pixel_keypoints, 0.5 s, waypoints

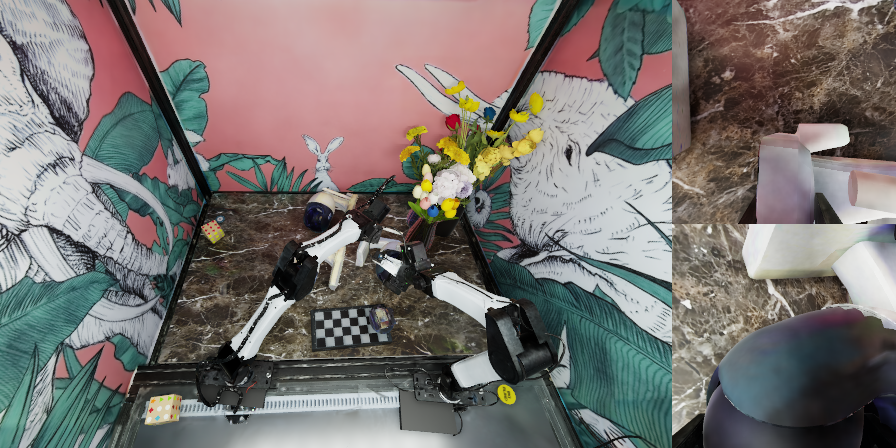R 197 165 948, -25 9 97, 53 -82 21, 85. L 121 37 1031, 18 14 97, 94 26 -21, 29. Camera 920, 4 -61 -79

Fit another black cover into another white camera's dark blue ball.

R570583512551587519559564506 L533516491539526492535524487
